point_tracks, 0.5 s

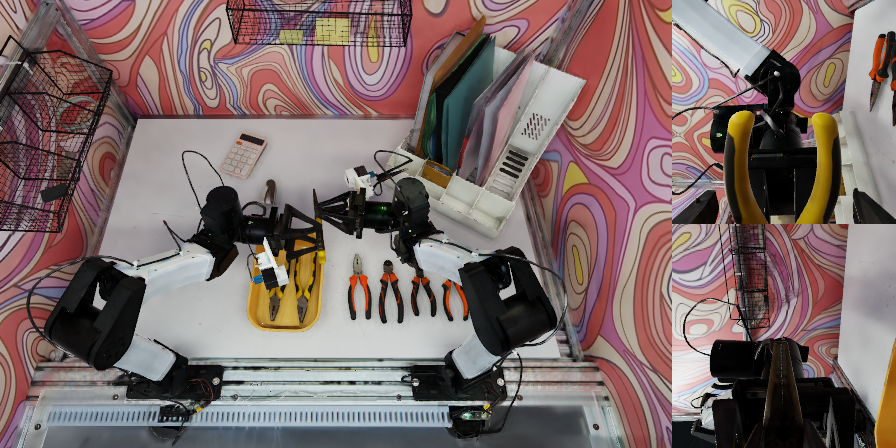R -31 -27 825, -99 -9 6, 1 51 86, 20. L -40 26 798, 99 11 -5, -1 47 88, 75. Camera 933, 0 -47 -88
0: (379.7, 215.6, 0.818)
1: (320.5, 205.1, 0.808)
2: (321.3, 215.9, 0.843)
10: (256.0, 230.6, 0.804)
11: (316.6, 247.2, 0.840)
12: (315.0, 225.7, 0.756)

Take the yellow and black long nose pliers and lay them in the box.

0: (379.7, 215.6, 0.818)
1: (320.7, 207.9, 0.817)
2: (321.1, 213.2, 0.834)
10: (256.2, 230.5, 0.803)
11: (316.3, 241.1, 0.814)
12: (315.7, 232.8, 0.782)
